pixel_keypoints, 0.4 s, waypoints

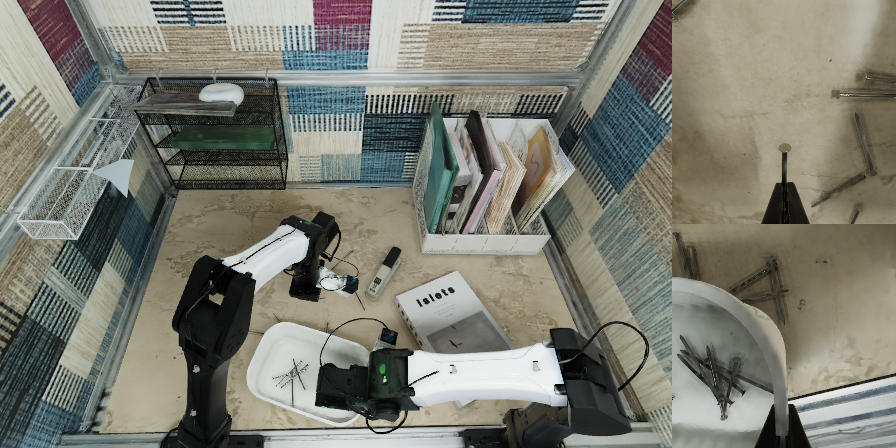R 60 331 742, -5 38 92, 94 33 -9, 5. L -67 175 921, -2 63 77, -15 76 -63, 2. Camera 886, 0 -62 -78

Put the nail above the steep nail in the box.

R539753501525747500534752501 L470566487472609491473601486
